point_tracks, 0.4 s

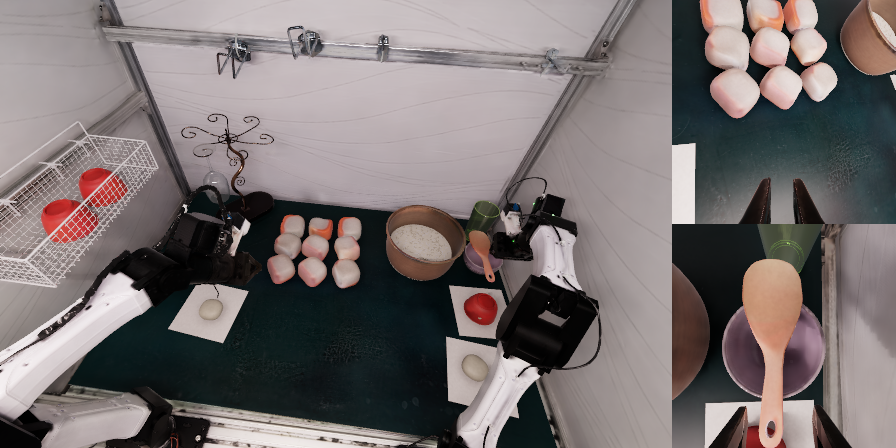R 466 77 862, 3 26 97, 100 7 -5, 42. L -190 101 702, 44 12 89, 90 -1 -45, 17. Camera 804, 4 -69 -72
0: (524.4, 243.0, 0.746)
1: (489.2, 250.4, 0.864)
2: (511.8, 252.1, 0.860)
10: (211.9, 268.0, 0.595)
11: (260.1, 268.0, 0.694)
12: (247.6, 267.1, 0.710)

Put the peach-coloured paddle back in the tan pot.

0: (520.1, 243.2, 0.757)
1: (486.1, 254.1, 0.872)
2: (508.2, 256.3, 0.868)
10: (211.8, 268.1, 0.595)
11: (259.8, 268.0, 0.694)
12: (247.8, 267.1, 0.710)
